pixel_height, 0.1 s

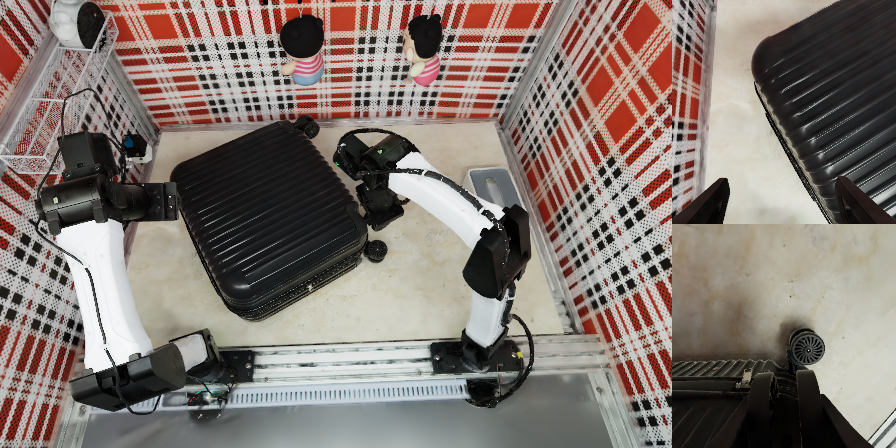R 97 750 462, 12 98 18, 44 11 -89, 46. L -349 614 408, -1 83 56, 100 0 3, 72. Camera 930, 0 86 50, 100 1 0

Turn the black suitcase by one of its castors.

R379214181500500500460 L158202317500500500501
